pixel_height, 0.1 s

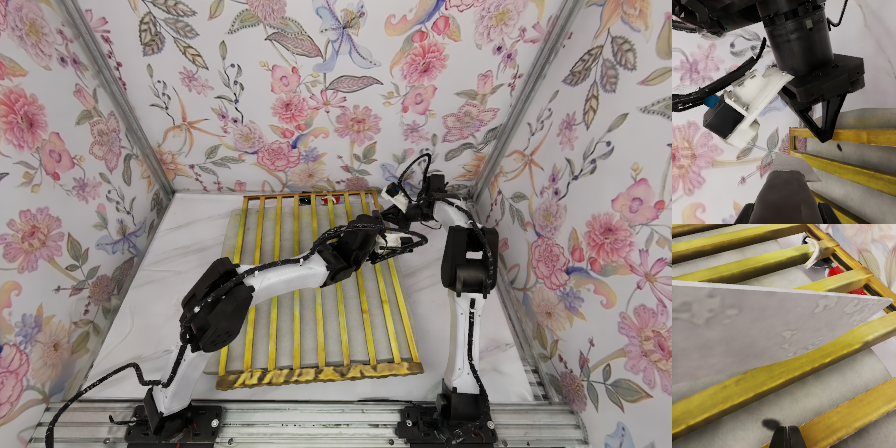R 159 744 683, -81 49 31, 36 0 93, 0. L 121 643 559, 44 32 84, 5 92 -38, 33. Camera 842, 1 75 66, 100 -1 0

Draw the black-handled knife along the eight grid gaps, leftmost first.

R382220081496502494500 L380225191500505499467
